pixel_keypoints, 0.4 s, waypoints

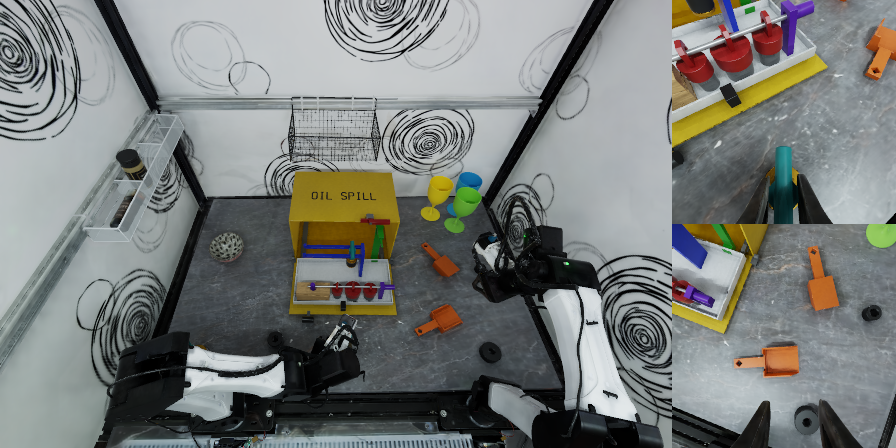R 365 147 754, -18 23 96, 93 -27 24, 36. L 23 312 795, 40 -7 92, 85 40 -34, 19. Camera 901, 1 -64 -77

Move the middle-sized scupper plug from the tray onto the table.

R682584500636595499656582501 L488715506511682509502674503
